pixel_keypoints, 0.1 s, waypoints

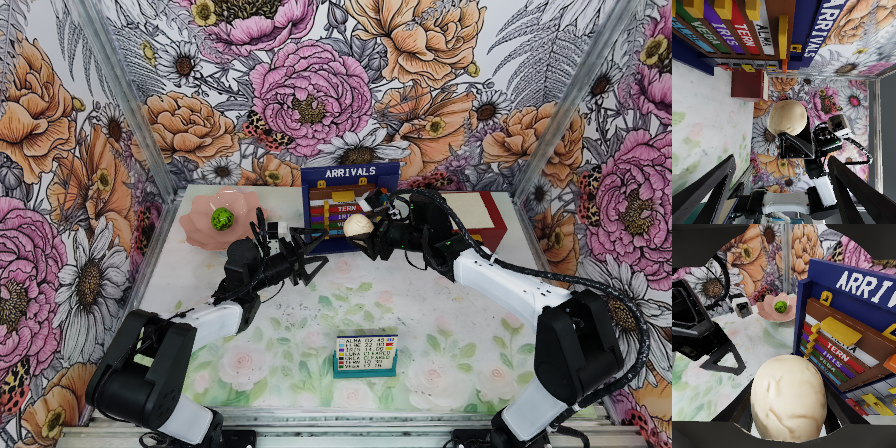R 53 14 847, -80 -11 59, 51 -65 57, 64. L -31 52 816, 86 -36 35, 3 -66 -75, 91. Camera 887, 2 -65 -76

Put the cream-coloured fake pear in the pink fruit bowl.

R570519496514527498529493493 L436567495486508491486557499
